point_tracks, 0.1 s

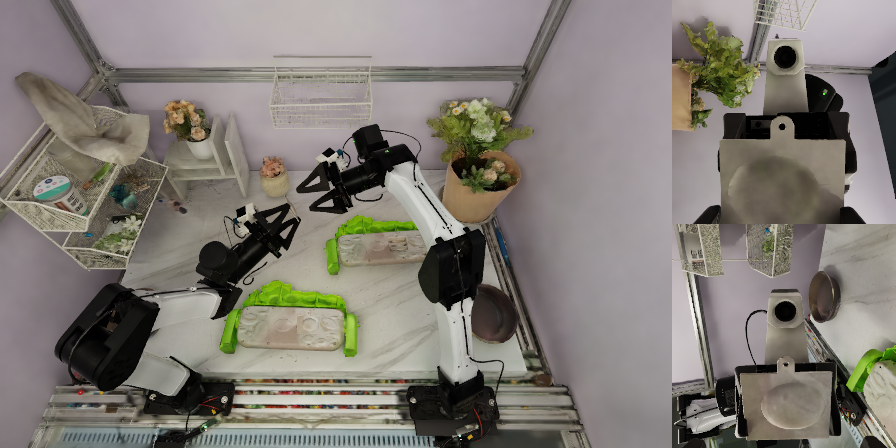R -62 -60 782, -93 34 14, 30 49 82, 73. L -105 -19 777, 71 -69 16, -28 -48 -83, 53. Camera 894, -1 -59 -81
0: (358.3, 179.4, 0.766)
1: (301.3, 186.1, 0.744)
2: (316.1, 208.6, 0.820)
10: (250.4, 252.3, 0.758)
11: (283.2, 207.1, 0.747)
12: (295.9, 223.3, 0.807)

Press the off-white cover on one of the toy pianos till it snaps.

0: (353.5, 182.7, 0.772)
1: (296.7, 188.5, 0.749)
2: (311.4, 210.9, 0.826)
10: (250.4, 252.3, 0.758)
11: (284.6, 208.9, 0.753)
12: (294.6, 221.6, 0.801)
